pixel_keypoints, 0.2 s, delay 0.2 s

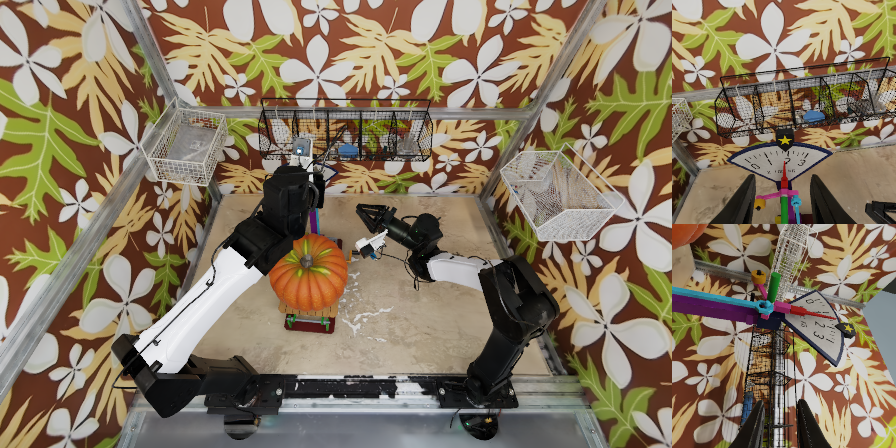R 72 -42 793, -84 -51 20, 1 -39 -92, 23. L -68 -121 630, 7 -68 73, 99 13 2, 39. Camera 881, 0 -63 -78

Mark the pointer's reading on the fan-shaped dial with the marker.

R562511500524482495526474505 L462471507485425507456420507
